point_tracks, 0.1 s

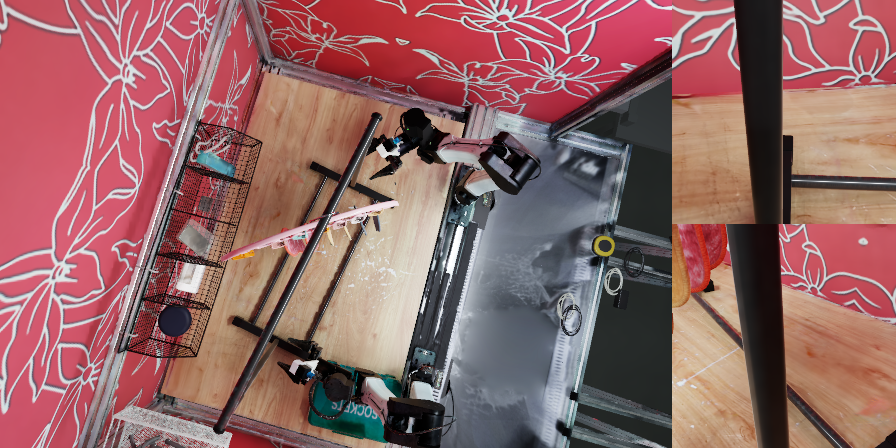R 92 -168 1183, -84 53 6, -53 -85 9, 66. L -141 372 1163, -90 -39 17, 41 -91 8, 66. Camera 1314, 0 -10 -100
0: (402.1, 144.6, 1.176)
1: (375.1, 179.1, 1.179)
2: (359.4, 154.7, 1.187)
10: (324.5, 371.5, 1.142)
11: (293.3, 338.8, 1.166)
12: (280.9, 366.7, 1.160)

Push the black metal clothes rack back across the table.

0: (402.1, 145.3, 1.177)
1: (375.2, 179.6, 1.180)
2: (359.8, 155.8, 1.189)
10: (323.6, 372.0, 1.139)
11: (292.3, 339.4, 1.162)
12: (280.0, 367.0, 1.155)
